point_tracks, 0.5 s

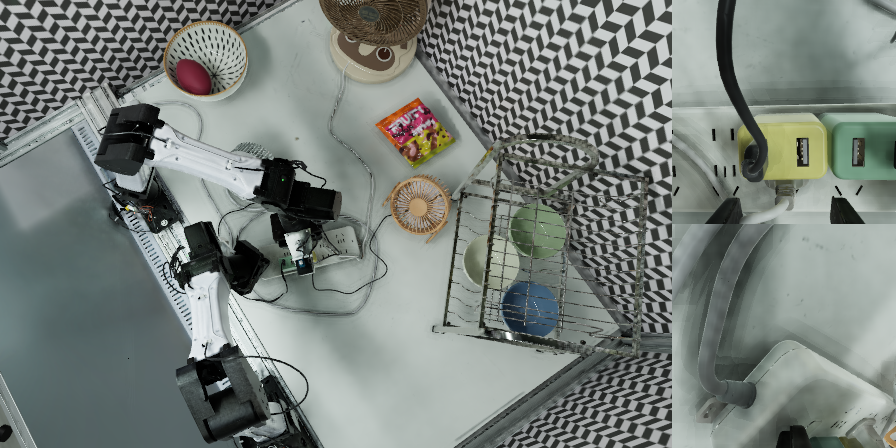R -162 88 1049, 42 -5 90, 43 -87 -25, 0. L -71 42 1019, 12 53 84, -97 22 -1, 44. Camera 1089, 0 -20 -98
0: (230.3, 270.4, 0.941)
1: (262.1, 266.9, 1.052)
2: (265.6, 259.4, 1.047)
10: (292.8, 213.1, 0.918)
11: (289.2, 246.5, 1.019)
12: (317.6, 240.0, 1.020)

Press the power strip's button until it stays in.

0: (234.9, 254.0, 0.931)
1: (267.5, 260.7, 1.038)
2: (271.0, 252.6, 1.037)
10: (293.2, 197.7, 0.840)
11: (299.7, 215.9, 0.960)
12: (329.5, 215.0, 0.942)
